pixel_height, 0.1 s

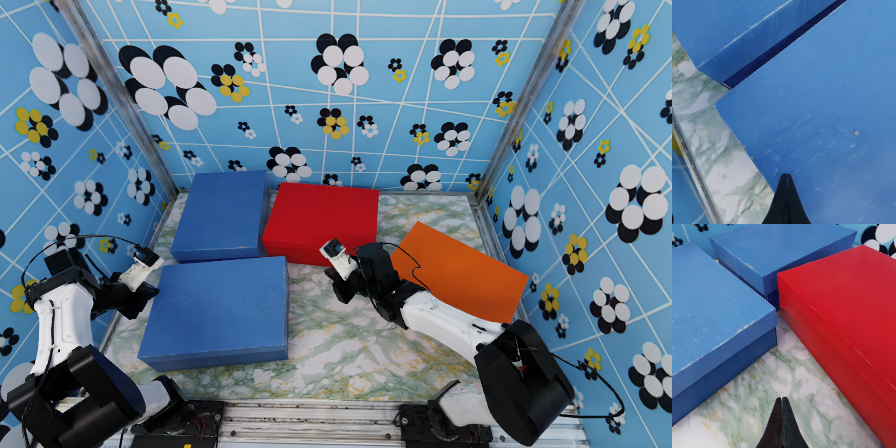R -24 710 423, -69 50 53, 61 1 79, 0. L -455 713 372, 25 82 51, 84 8 -53, 0. Camera 873, -1 77 64, 100 1 0

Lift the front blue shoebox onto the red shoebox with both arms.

R313279163504481503500 L146301157485512501501
